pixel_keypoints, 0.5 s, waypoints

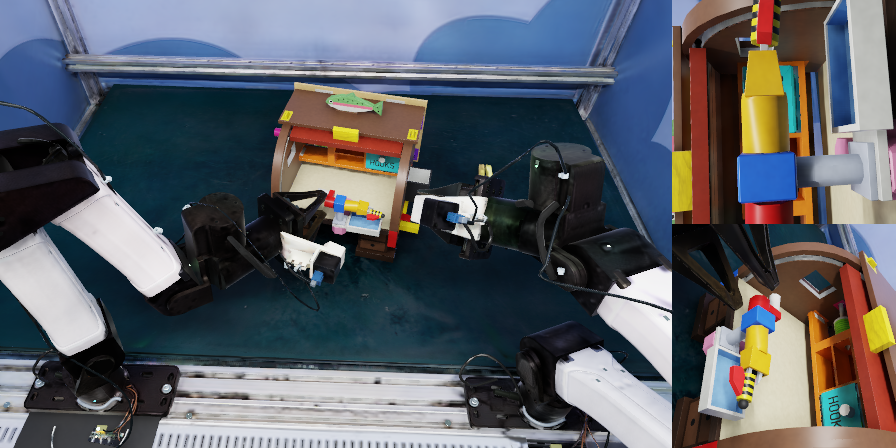R 123 -24 677, -74 -21 64, 17 -98 -12, 28. L -28 -27 766, 71 -46 53, -6 71 70, 38. Camera 686, 0 -68 -74

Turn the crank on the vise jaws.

R676500500587501500594444499 L429521509489485506490447512
